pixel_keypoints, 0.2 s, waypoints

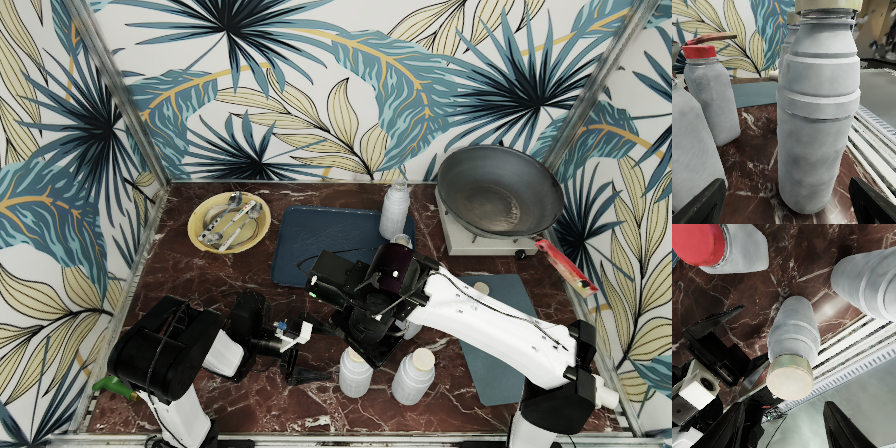R 38 205 660, -12 58 81, 74 60 -32, 58. L -17 266 796, 98 18 -3, -16 77 -61, 89. Camera 884, 1 -61 -79

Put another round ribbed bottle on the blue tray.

R535639502504654503540704501 L435677500487735499496654503
